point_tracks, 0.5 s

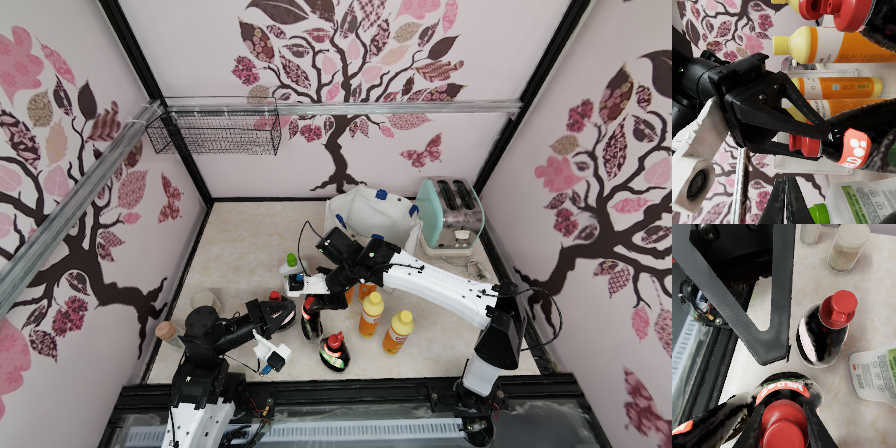R -62 200 679, -63 62 47, -24 -73 64, 28. L -111 196 644, 85 -33 41, -8 68 73, 0. Camera 856, 0 -64 -76
0: (342.1, 278.9, 0.623)
1: (313.0, 312.8, 0.664)
2: (309.6, 295.4, 0.694)
10: (239.0, 331.3, 0.595)
11: (289.5, 308.2, 0.651)
12: (289.1, 304.4, 0.636)

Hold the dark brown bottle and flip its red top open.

0: (341.3, 278.8, 0.624)
1: (311.3, 307.4, 0.674)
2: (309.9, 300.1, 0.687)
10: (239.0, 331.3, 0.595)
11: (289.5, 308.3, 0.651)
12: (289.1, 304.4, 0.636)
